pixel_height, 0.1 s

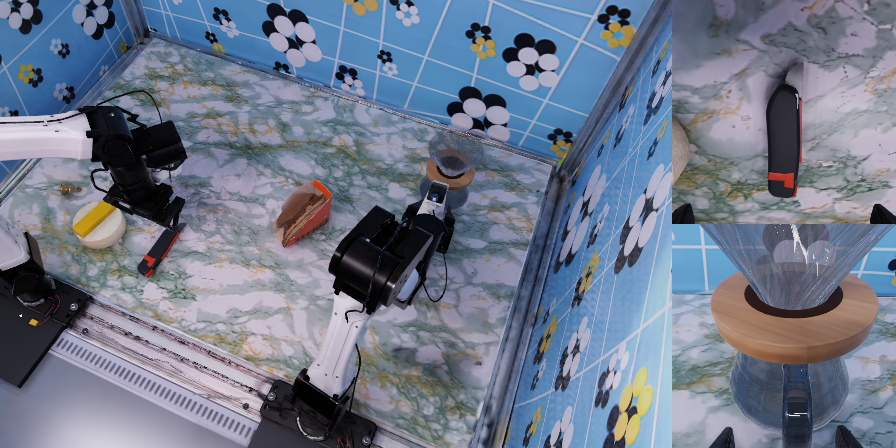R 204 944 631, 35 27 90, 93 0 -37, 49. L -358 902 583, -1 100 -1, 91 1 -41, 92. Camera 1011, 0 85 53, 100 0 0

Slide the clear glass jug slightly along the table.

R434211095505501496501 L152217109500500500501
